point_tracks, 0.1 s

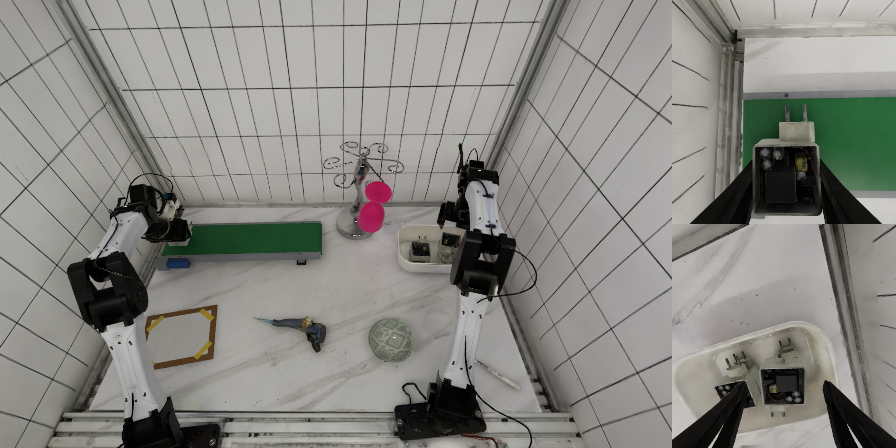R 375 14 979, 9 51 86, 93 25 -25, 78. L -509 36 1011, 1 23 97, 100 -3 0, 59. Camera 860, -2 -67 -74
0: (466.0, 207.5, 0.876)
1: (439.9, 224.6, 0.991)
2: (472.1, 232.7, 0.967)
10: (157.6, 226.7, 0.894)
11: (190.7, 234.7, 1.011)
12: (166.3, 235.5, 1.011)

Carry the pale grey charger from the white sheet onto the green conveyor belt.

0: (465.8, 207.5, 0.877)
1: (439.6, 224.7, 0.992)
2: (471.9, 232.6, 0.968)
10: (157.6, 226.7, 0.894)
11: (188.5, 234.8, 1.011)
12: (168.4, 235.4, 1.011)
